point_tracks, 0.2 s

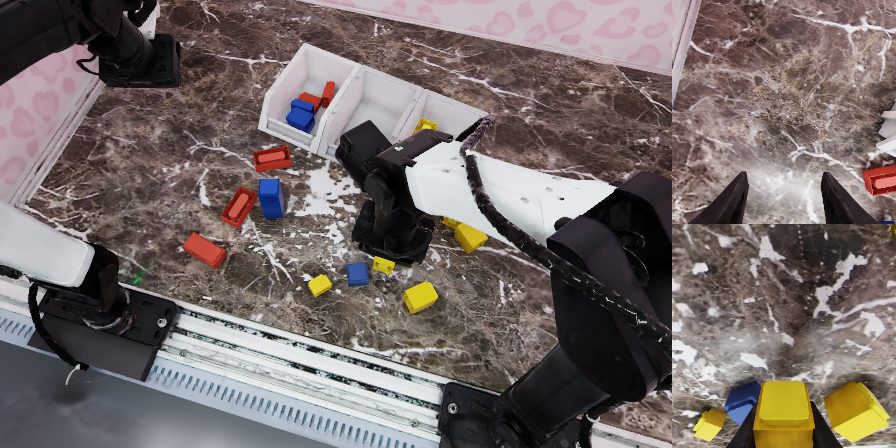R 79 46 713, 0 44 90, 94 31 -16, 31. L -279 -228 733, -1 4 100, 100 -2 1, 51. Camera 714, 1 -43 -90
0: (396.2, 218.8, 0.605)
1: (371.5, 248.7, 0.717)
2: (403.3, 259.5, 0.709)
10: (125.8, 47.6, 0.613)
11: (181.9, 79.2, 0.734)
12: (136.5, 79.7, 0.733)

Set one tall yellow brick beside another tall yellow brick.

0: (401.5, 231.2, 0.586)
1: (385.1, 261.9, 0.696)
2: (396.5, 269.1, 0.691)
10: (125.5, 47.6, 0.613)
11: (181.9, 79.2, 0.734)
12: (136.3, 79.8, 0.733)
